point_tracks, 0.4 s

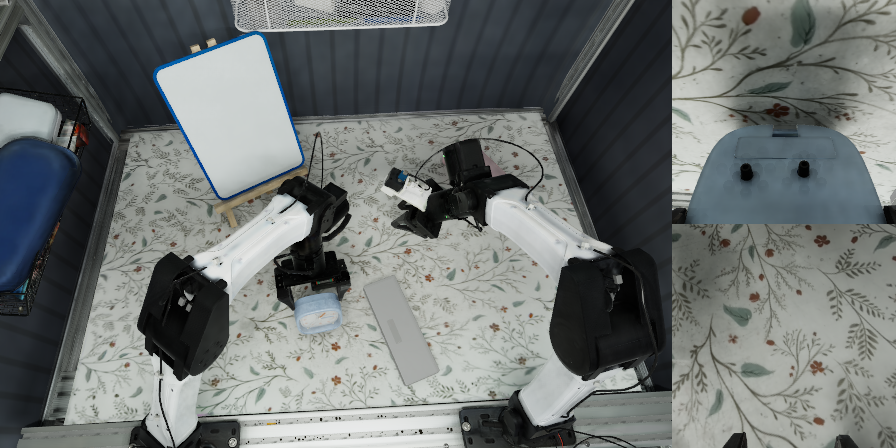R 135 -18 828, -60 14 78, 36 -83 43, 40. L -39 145 773, 8 77 63, 98 -18 9, 87. Camera 836, -2 -45 -89
0: (448.2, 205.0, 0.734)
1: (396.4, 227.3, 0.816)
2: (404.8, 203.7, 0.841)
10: (307.8, 254.0, 0.698)
11: (342.7, 293.4, 0.778)
12: (288.4, 304.3, 0.768)

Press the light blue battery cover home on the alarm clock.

0: (448.2, 205.1, 0.734)
1: (396.4, 227.4, 0.816)
2: (404.8, 203.7, 0.841)
10: (308.3, 255.1, 0.702)
11: (340.4, 294.6, 0.782)
12: (291.5, 304.3, 0.774)
